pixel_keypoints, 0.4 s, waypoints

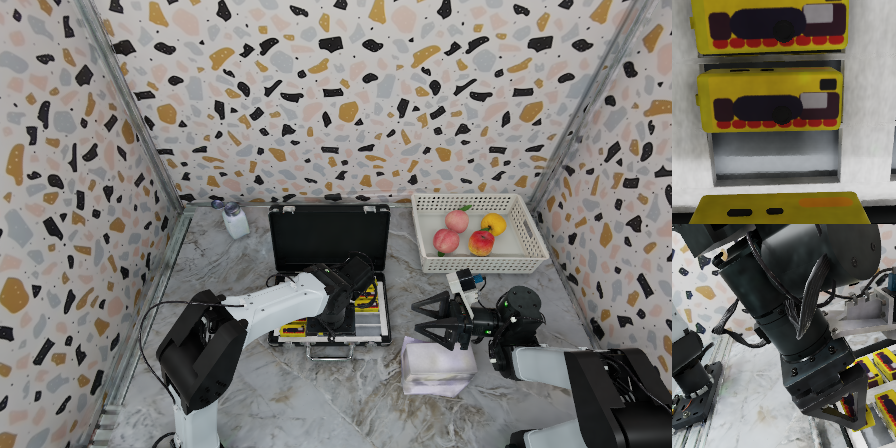R 168 187 748, -100 -6 6, 8 -44 89, 59. L -11 243 868, -1 51 86, 100 1 0, 60. Camera 873, 0 -67 -74

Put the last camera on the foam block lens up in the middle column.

R644645498586660494581617501 L495631501509655501480656501
